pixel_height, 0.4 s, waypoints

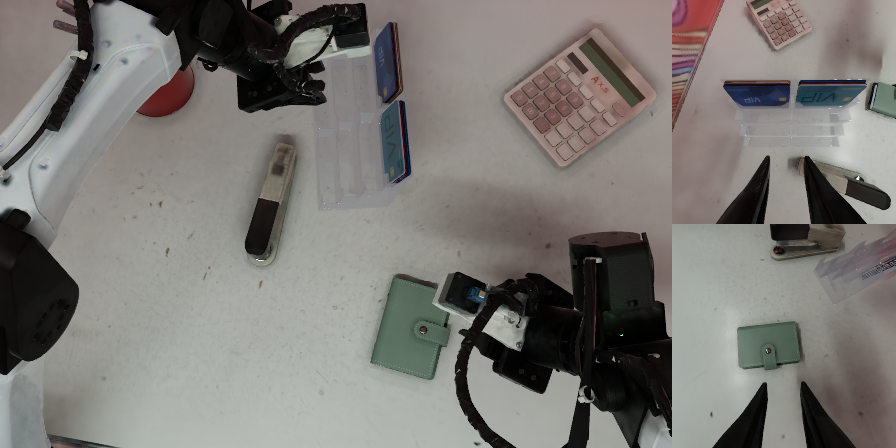R 139 731 73, -53 81 24, 39 -1 92, 34. L -34 678 323, 55 83 5, 7 1 -100, 31. Camera 817, -1 97 24, 100 1 0

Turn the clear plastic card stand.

R462331079496487500499 L313086142499502500499
